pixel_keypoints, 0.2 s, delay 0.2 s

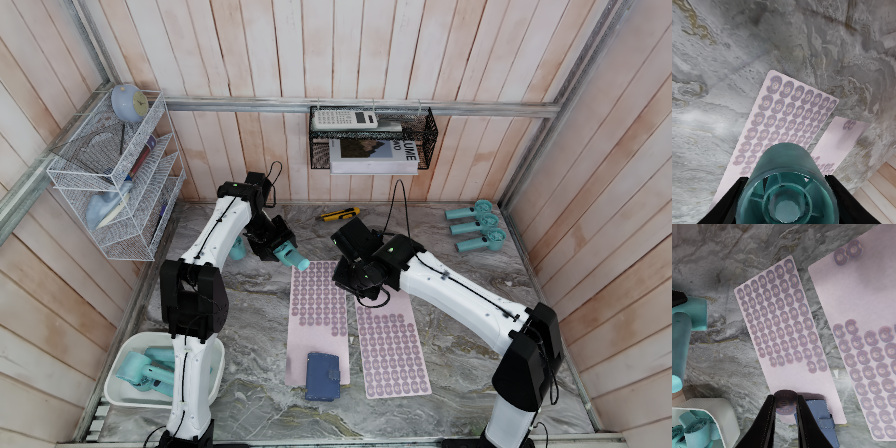R 27 137 817, -27 31 91, 88 47 10, 19. L -136 71 934, 39 54 74, 80 -60 1, 54. Camera 896, 3 -64 -76

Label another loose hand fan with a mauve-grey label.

R524565426497562438509574440 L435526492471555473462569472
